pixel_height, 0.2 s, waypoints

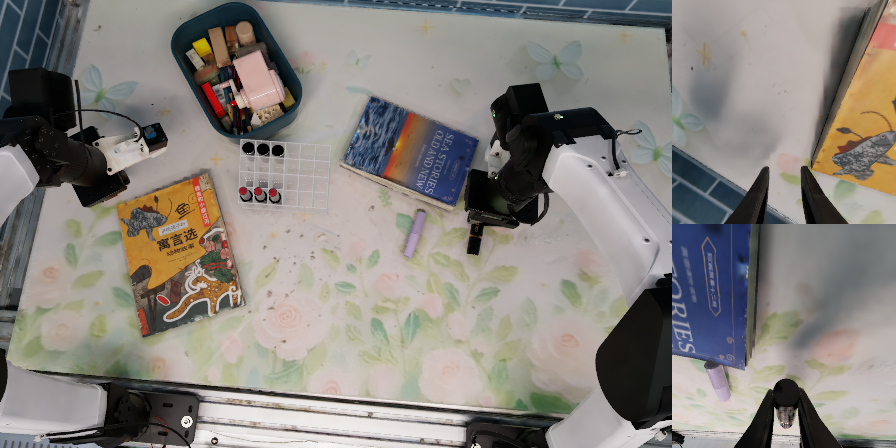R 229 702 173, -10 99 -14, 98 7 -21, 19. L -353 694 245, -2 98 21, 45 19 -87, 27. Camera 750, 0 97 23, 100 0 0

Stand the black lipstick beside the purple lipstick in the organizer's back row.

R487205099529485508494 L117174056
